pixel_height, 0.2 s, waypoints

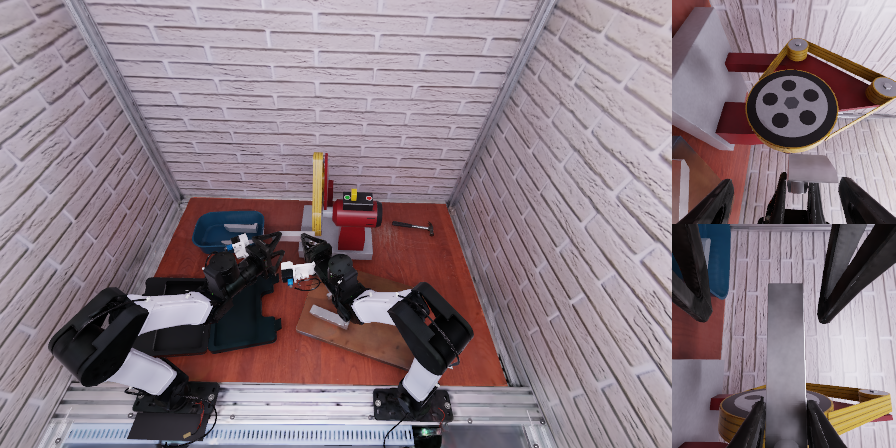R -65 671 503, -56 0 83, 0 -100 0, 27. L -142 685 495, 62 5 78, 1 -100 6, 75. Camera 887, 3 76 65, 100 -3 0

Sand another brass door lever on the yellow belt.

R306240217500500501473 L281240217508500497500
